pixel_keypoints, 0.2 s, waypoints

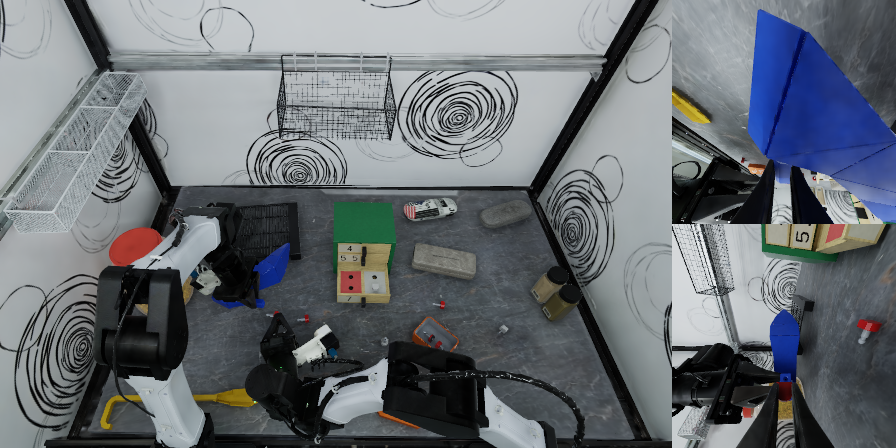R -120 206 814, -16 -68 71, 9 71 70, 15. L -185 170 849, 28 71 65, 22 -70 68, 16. Camera 861, 1 -64 -76

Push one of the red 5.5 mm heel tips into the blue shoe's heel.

R449709522443627525446634512 L393563500419608494415620507
